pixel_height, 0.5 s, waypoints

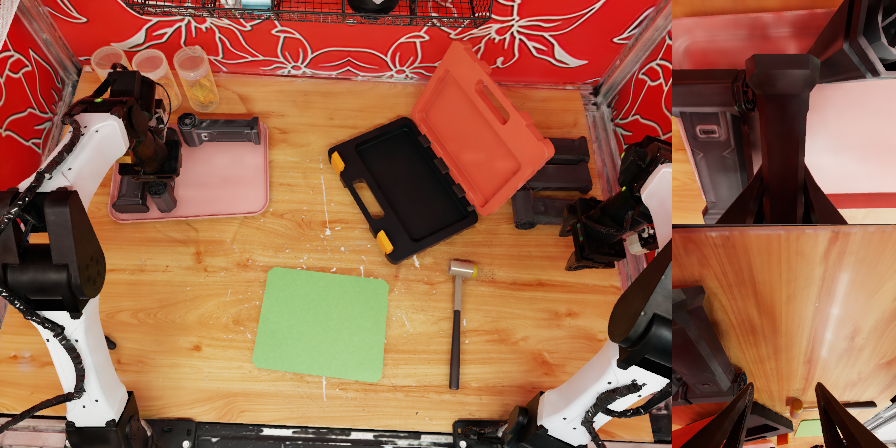R 419 787 311, -15 99 -5, -6 -6 -100, 63. L -313 814 471, -1 98 19, 100 0 3, 30. Camera 852, 1 91 41, 100 -2 0

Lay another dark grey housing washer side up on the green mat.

R576252073504498496501 L165174038500500500470
